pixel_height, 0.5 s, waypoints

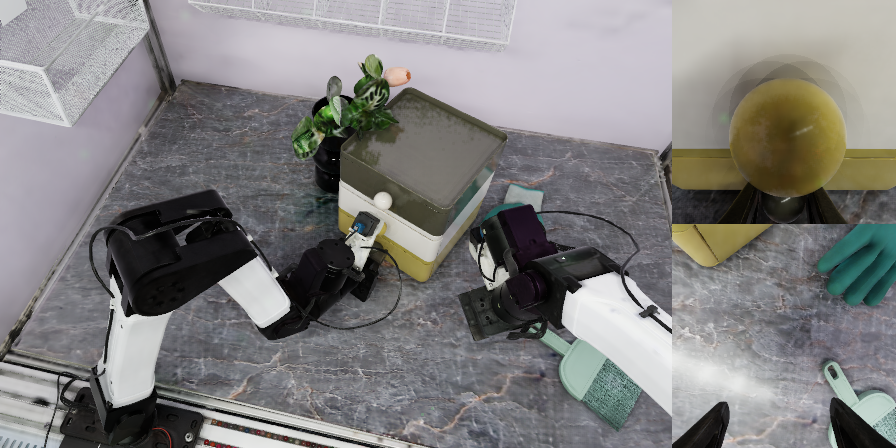R 249 673 324, 7 95 32, 95 -16 25, 70. L 72 725 465, 59 35 73, 78 1 -63, 29. Camera 765, 1 81 58, 100 -1 0

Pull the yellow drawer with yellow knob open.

R463335099519559517501 L337289019474498524471
